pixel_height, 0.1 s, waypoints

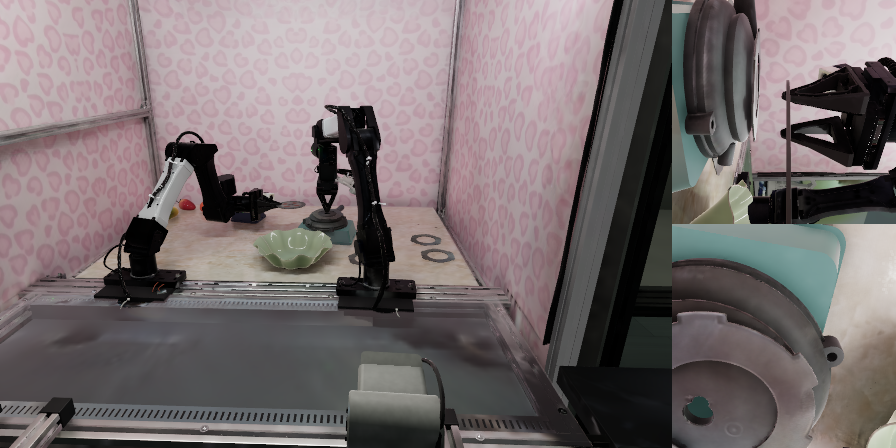R -27 412 1359, -1 100 1, -2 1 -100, 41. L -195 425 1410, 99 -2 -15, -2 -100 2, 2. Camera 536, 0 33 94, 100 0 0

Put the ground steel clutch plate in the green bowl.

R327207121505501499501 L278205112500500500498
